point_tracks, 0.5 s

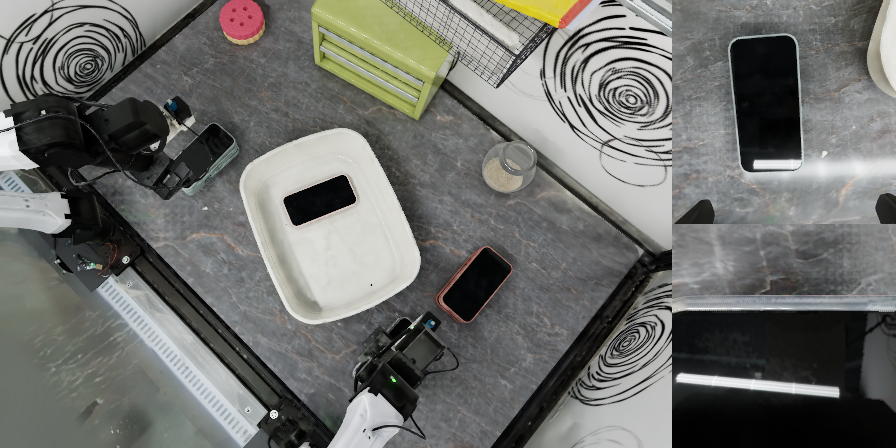R 109 255 851, 15 7 99, 73 66 -16, 76. L -305 -113 806, 22 -1 97, 73 66 -16, 93. Camera 902, 0 -24 -97
0: (390.5, 371.3, 0.732)
1: (374.0, 337.9, 0.858)
2: (411.1, 372.9, 0.843)
10: (125.1, 152.8, 0.689)
11: (191.3, 182.6, 0.797)
12: (149.8, 143.4, 0.816)

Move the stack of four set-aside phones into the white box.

0: (395.2, 375.8, 0.666)
1: (378.9, 341.5, 0.791)
2: (413.5, 374.2, 0.778)
